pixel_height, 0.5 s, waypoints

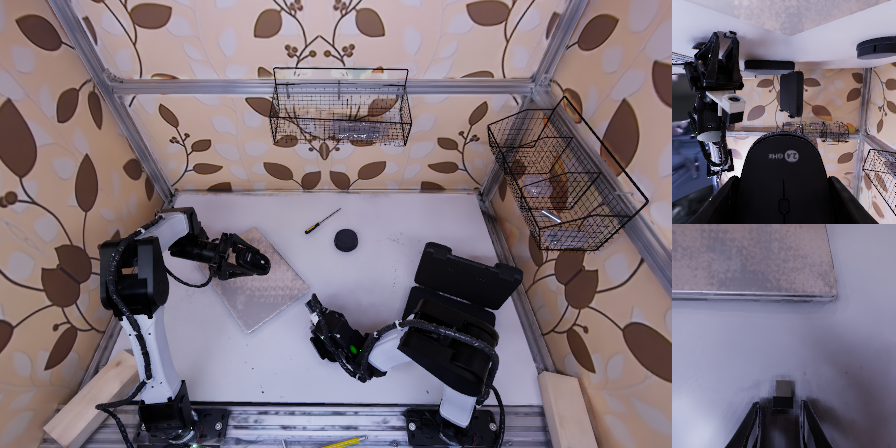R -59 879 362, -49 64 59, 77 0 64, 24. L -228 738 478, 96 26 -9, 10 -2 100, 58. Camera 893, -1 77 63, 100 1 0

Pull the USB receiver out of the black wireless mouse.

R321327037501498497499 L251262155500500500459
